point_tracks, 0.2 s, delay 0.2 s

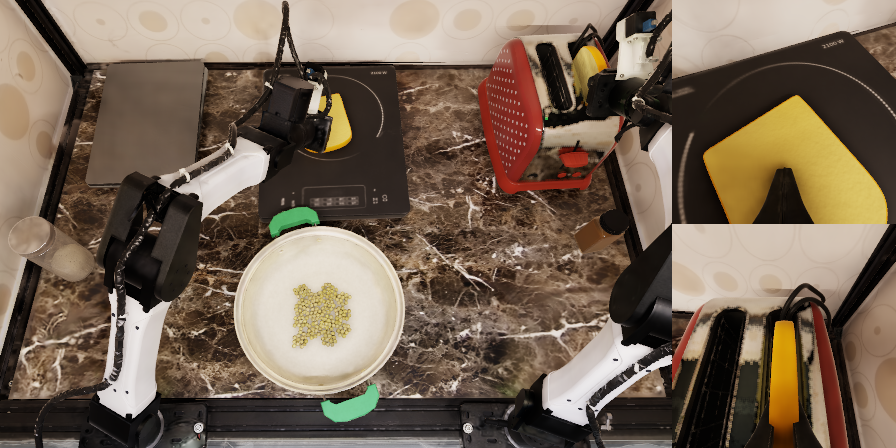R 442 -240 797, -3 -50 86, 100 -4 0, 11. L -37 -206 936, 31 -38 87, 92 33 -18, 0. Camera 847, -1 -40 -92
0: (639.6, 101.1, 0.693)
1: (589.1, 81.8, 0.797)
2: (607.3, 81.0, 0.797)
10: (293.8, 133.1, 0.832)
11: (322.0, 121.4, 0.934)
12: (312.8, 118.5, 0.938)

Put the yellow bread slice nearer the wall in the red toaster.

0: (639.9, 100.9, 0.692)
1: (580.1, 81.9, 0.796)
2: (616.8, 80.3, 0.796)
10: (293.8, 133.0, 0.832)
11: (322.0, 121.4, 0.935)
12: (312.8, 118.4, 0.938)
